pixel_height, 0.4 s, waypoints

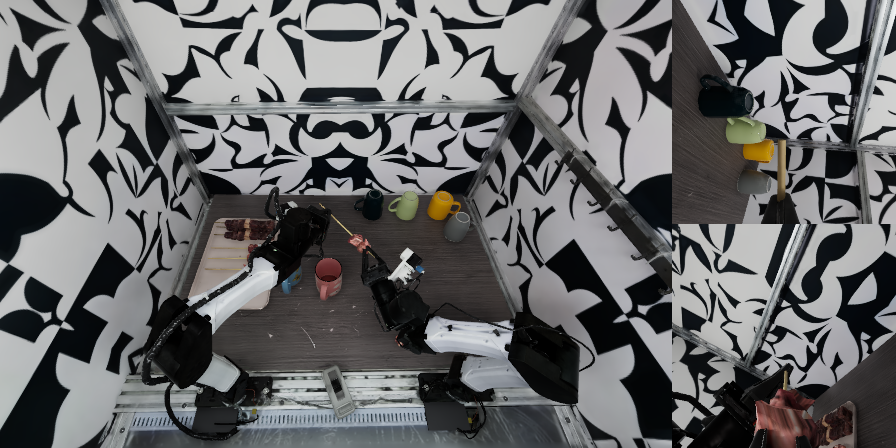R 90 628 406, -32 -19 93, 38 87 31, 17. L -18 631 542, 43 26 87, 20 -96 18, 3. Camera 909, 1 78 62, 100 -1 0

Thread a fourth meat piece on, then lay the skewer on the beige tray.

R368251281500500500497 L329213278500501500497
